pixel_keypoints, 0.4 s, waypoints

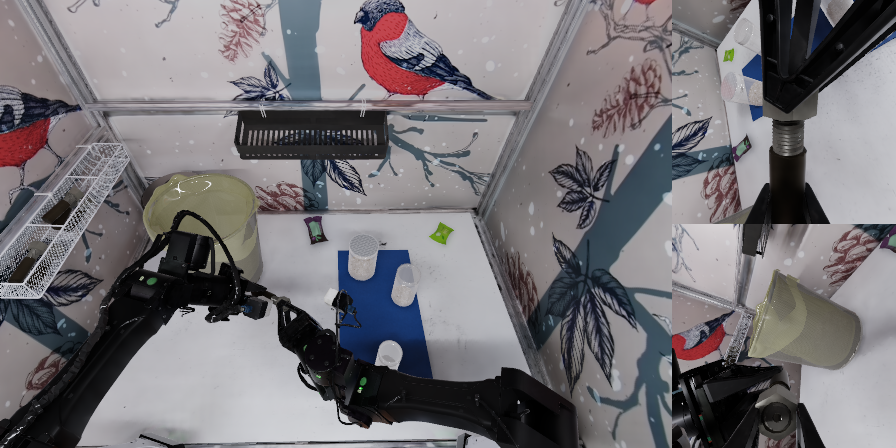R -101 171 697, -54 -55 63, 34 54 77, 26. L -165 149 733, 64 21 73, -27 96 -4, 21. Camera 894, 0 -67 -75

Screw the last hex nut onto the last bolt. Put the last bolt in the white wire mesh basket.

R481694493450623517453631486 L374598502424611503426597501
